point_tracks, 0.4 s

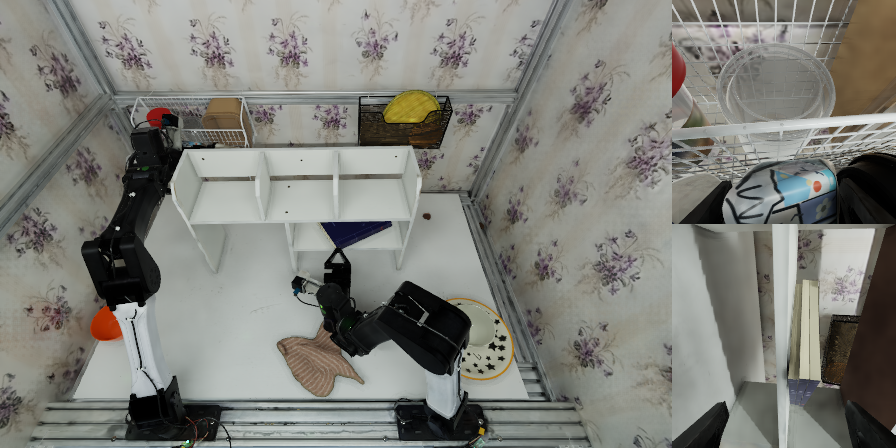R 6 104 883, 4 -69 72, -1 -72 -69, 80. L -425 -221 966, 13 -48 87, 99 7 -11, 71. Camera 864, 0 -65 -76
0: (336.8, 300.5, 0.797)
1: (338.5, 273.7, 0.918)
2: (338.1, 250.1, 0.848)
10: (169.4, 162.5, 0.862)
11: (207.3, 150.3, 0.961)
12: (178.3, 148.9, 0.971)

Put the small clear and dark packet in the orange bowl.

0: (336.8, 300.5, 0.797)
1: (338.5, 273.7, 0.918)
2: (338.2, 250.1, 0.849)
10: (169.4, 162.3, 0.862)
11: (206.5, 149.9, 0.961)
12: (178.8, 148.6, 0.970)
